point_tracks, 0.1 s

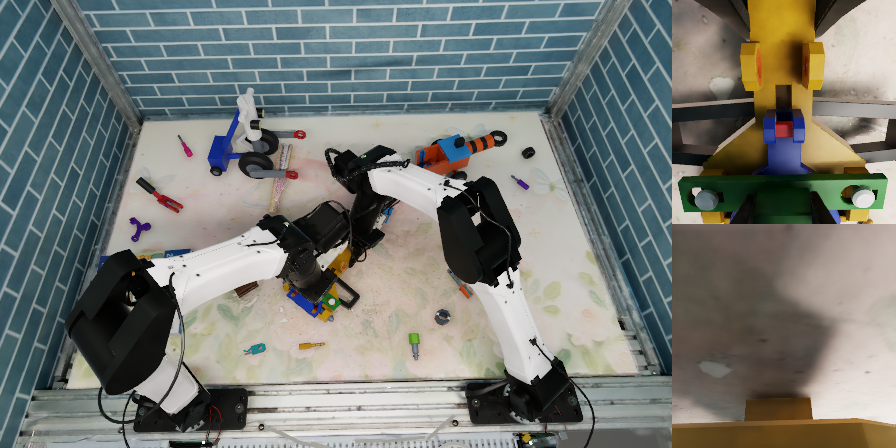R 20 73 900, -30 78 55, 78 53 -33, 34. L -45 124 830, 12 39 91, 78 53 -33, 31. Camera 833, -1 -51 -86
0: (363.9, 214.0, 0.834)
1: (335.5, 250.8, 0.909)
2: (355.0, 264.7, 0.891)
10: (302.1, 267.9, 0.721)
11: (323.1, 293.1, 0.822)
12: (304.0, 278.4, 0.838)

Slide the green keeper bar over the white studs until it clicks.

0: (367.9, 221.0, 0.833)
1: (346.9, 263.4, 0.901)
2: (362.2, 272.2, 0.886)
10: (293.5, 262.6, 0.726)
11: (305.7, 281.7, 0.836)
12: (292.1, 271.0, 0.843)
